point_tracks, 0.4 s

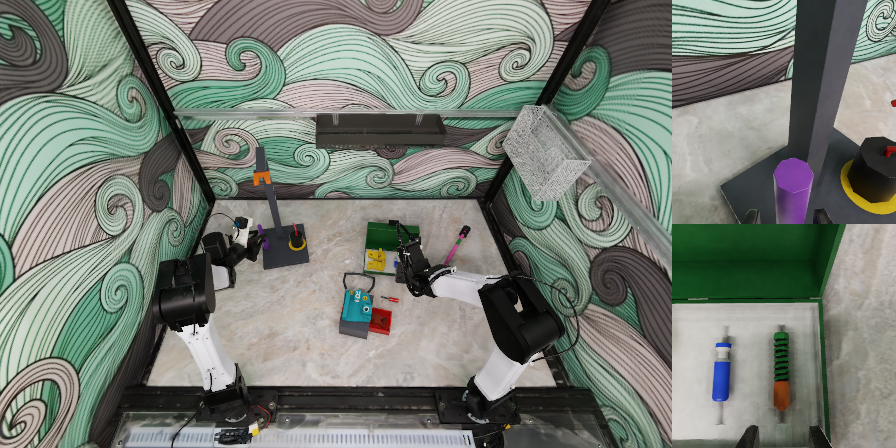R 242 153 970, 10 2 100, 99 10 -10, 27. L -260 36 990, 45 -50 74, 89 33 -32, 29. Camera 879, 0 -64 -77
0: (415.0, 275.7, 0.850)
1: (401.7, 269.2, 0.972)
2: (416.0, 270.8, 0.968)
10: (234.1, 255.1, 0.901)
11: (265.2, 237.3, 0.982)
12: (253.6, 232.3, 0.998)

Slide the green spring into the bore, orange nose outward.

0: (414.0, 273.5, 0.873)
1: (400.8, 267.1, 0.995)
2: (414.6, 268.6, 0.991)
10: (220.3, 262.0, 0.856)
11: (256.2, 245.5, 0.935)
12: (244.8, 238.6, 0.952)
